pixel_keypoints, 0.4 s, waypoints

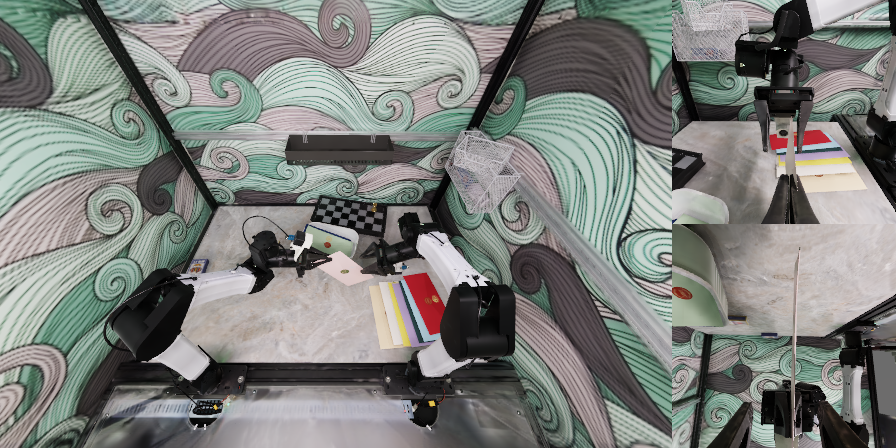R 90 130 694, -81 37 45, 0 78 -63, 47. L -23 103 649, 100 0 1, 0 76 -66, 2. Camera 801, 0 -65 -76

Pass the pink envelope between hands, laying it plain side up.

R554550511521562491522571534 L453551500492553505492548495
